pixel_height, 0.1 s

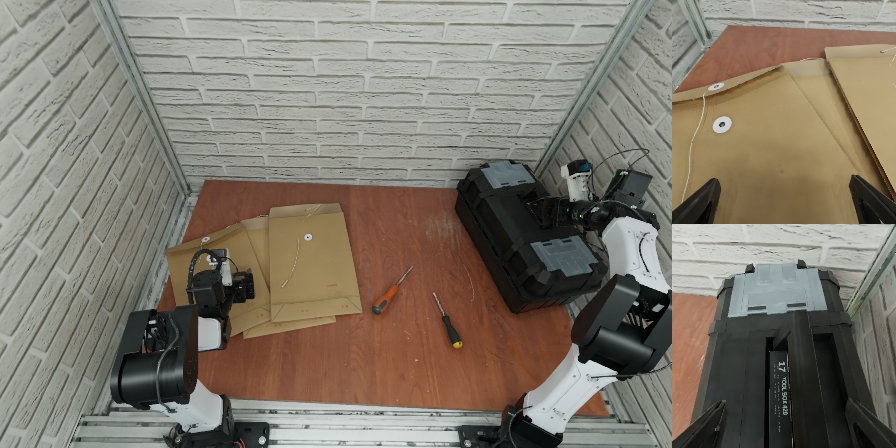R 543 660 601, -16 61 78, 99 5 16, 84. L -271 830 497, -6 46 89, 100 0 6, 94. Camera 889, 1 78 63, 100 -1 0

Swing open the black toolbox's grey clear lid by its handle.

R545202227503497500501 L231274059
